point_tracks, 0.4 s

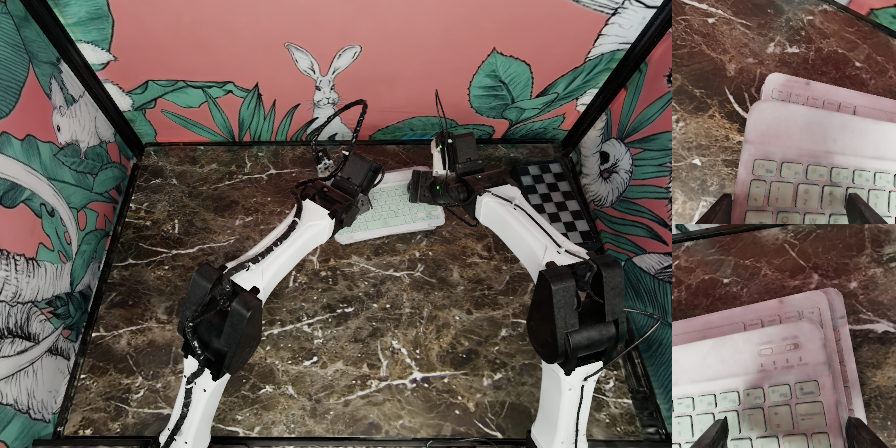R 198 -78 903, -21 -8 97, 97 9 21, 67. L 11 -49 884, 0 -13 99, 92 -39 -5, 66. Camera 865, -2 -48 -88
0: (450.4, 189.2, 0.786)
1: (406.4, 187.1, 0.894)
2: (442.3, 191.2, 0.912)
10: (341.9, 206.3, 0.765)
11: (359.5, 194.0, 0.882)
12: (323.1, 209.3, 0.887)

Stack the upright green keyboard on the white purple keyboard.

0: (439.0, 184.1, 0.809)
1: (392.9, 182.4, 0.909)
2: (426.5, 186.1, 0.936)
10: (352.6, 199.7, 0.786)
11: (376.5, 186.7, 0.894)
12: (340.6, 200.7, 0.912)
